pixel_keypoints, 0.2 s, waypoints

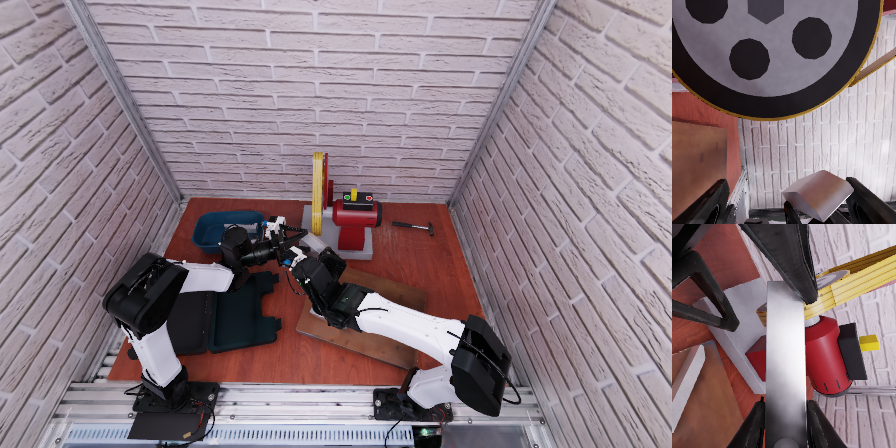R -25 86 782, -2 -46 89, 44 -80 -41, 27. L -91 52 836, 96 -22 18, 0 -62 -78, 82. Camera 887, 3 -65 -76

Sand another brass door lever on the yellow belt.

R493582498488561501491551522 L430559480470525494471552486
